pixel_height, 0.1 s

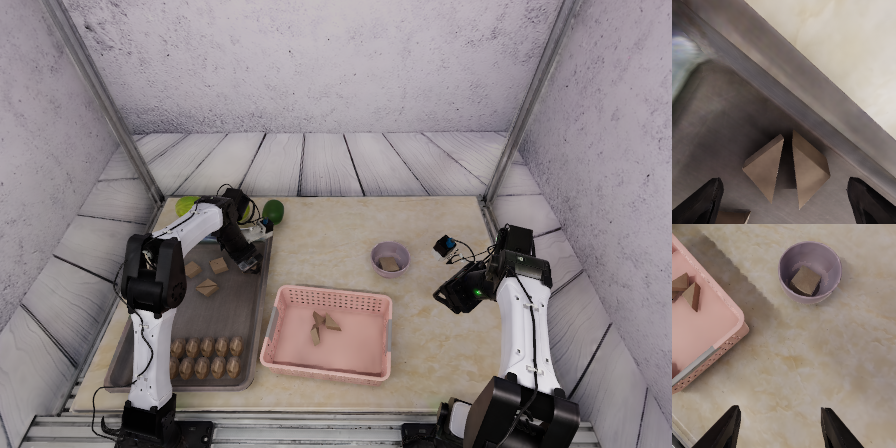R 238 697 429, -36 82 44, 78 1 63, 55. L -273 848 624, 12 99 9, 66 -1 -75, 85. Camera 887, -1 74 67, 100 2 0

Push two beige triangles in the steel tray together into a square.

R447289191500500500501 L248260037500501499501
